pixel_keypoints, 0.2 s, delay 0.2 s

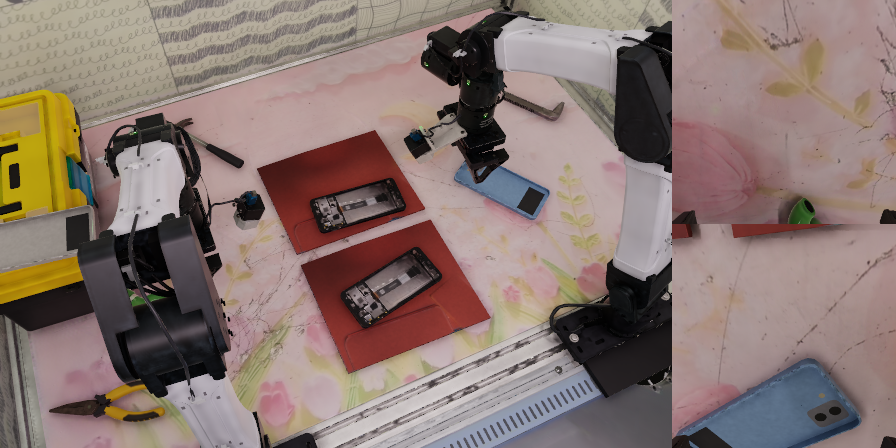R 229 -115 957, 8 57 82, -31 -77 56, 90. L -216 46 847, -1 53 85, 38 78 -49, 90. Camera 837, 0 -52 -86

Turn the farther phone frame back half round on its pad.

R644315479645427487614355483 L343480500371591499353501501
